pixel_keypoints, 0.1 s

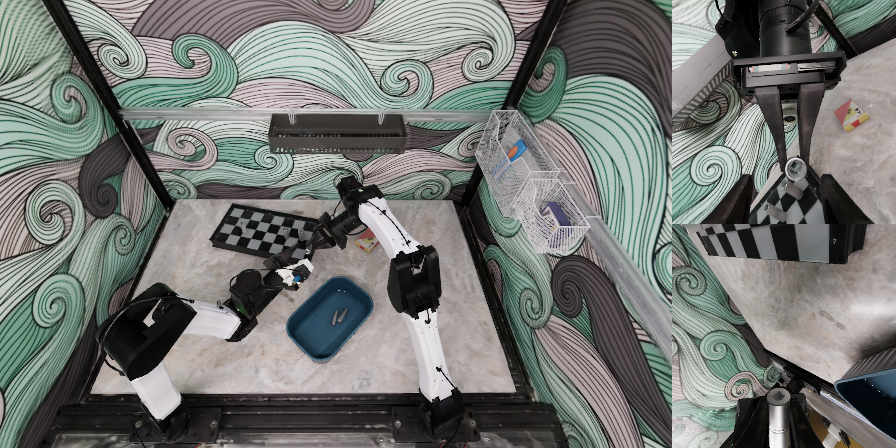R -69 60 909, -78 51 36, 61 75 25, 15. L -95 82 872, 59 -62 52, 56 78 29, 49. Camera 909, 1 -65 -76

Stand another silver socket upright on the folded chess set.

R509500501473528503478536499 L439590511478560511461528509
